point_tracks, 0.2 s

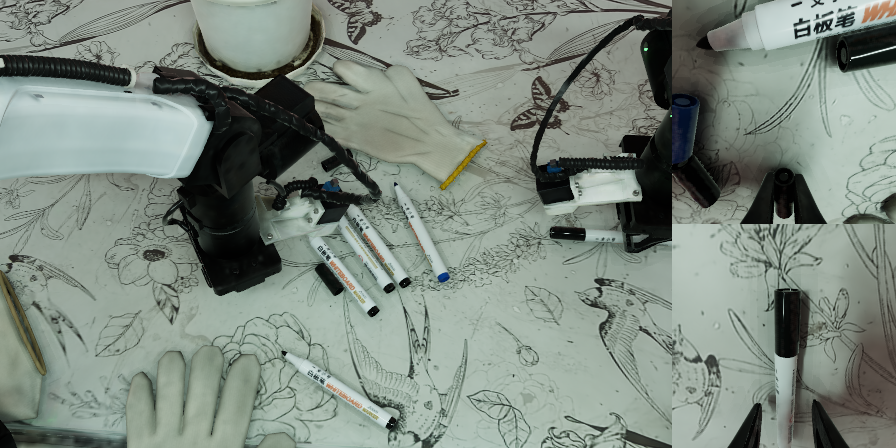R 305 4 783, 0 51 86, 7 -86 51, 35. L -98 52 770, -1 51 86, 42 78 -46, 13. Camera 703, 0 -51 -86
0: (677.6, 159.8, 0.680)
1: (636.5, 251.5, 0.769)
2: (629.7, 205.4, 0.797)
10: (224.4, 213.6, 0.667)
11: (244.7, 289.0, 0.762)
12: (232.8, 262.4, 0.778)

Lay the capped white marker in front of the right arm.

0: (678.8, 135.5, 0.648)
1: (634.5, 234.4, 0.737)
2: (629.9, 187.5, 0.765)
10: (220.6, 213.7, 0.664)
11: (238.5, 284.6, 0.763)
12: (230.9, 268.6, 0.772)
